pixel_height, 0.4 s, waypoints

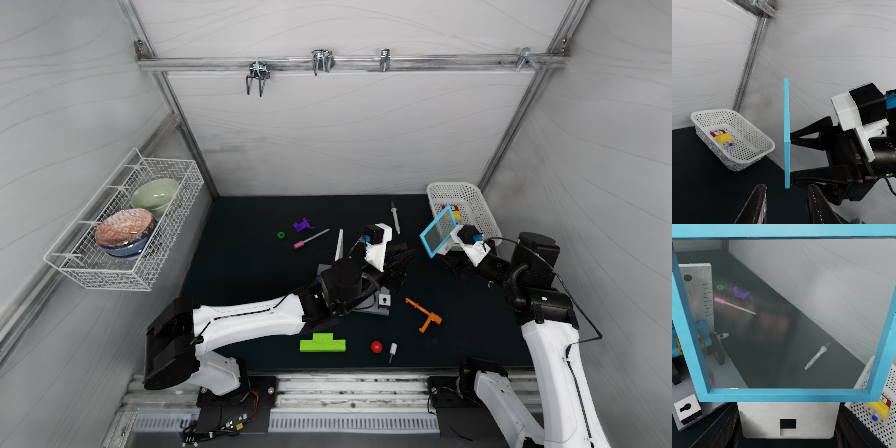R 276 562 395, -54 37 76, 70 -30 64, 60. L 154 511 349, 80 -6 59, 54 -36 -76, 28. Camera 862, -1 76 65, 100 1 0

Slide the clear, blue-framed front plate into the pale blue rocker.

R449248298501500500459 L409245363499500501501
